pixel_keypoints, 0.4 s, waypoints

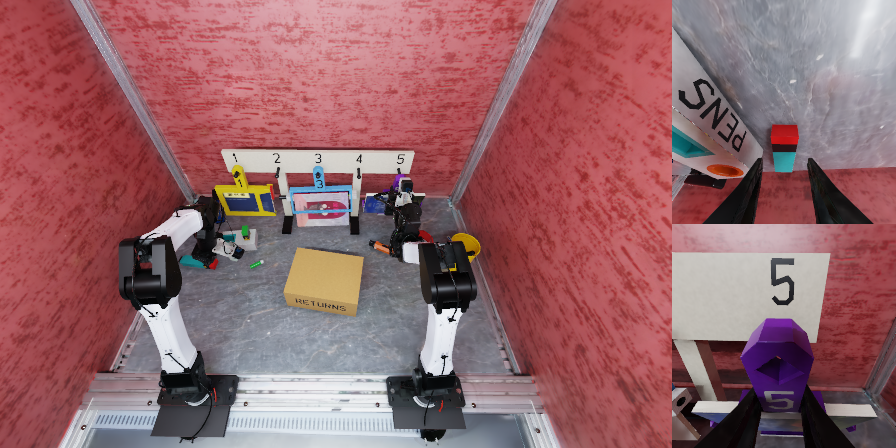R 211 -118 951, 0 -82 57, 100 0 0, 34. L -436 114 966, -25 58 77, -13 77 -62, 48. Camera 881, 0 -63 -77

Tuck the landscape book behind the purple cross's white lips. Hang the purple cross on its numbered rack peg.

R565482501556449519563449519 L372521500370564497380535503
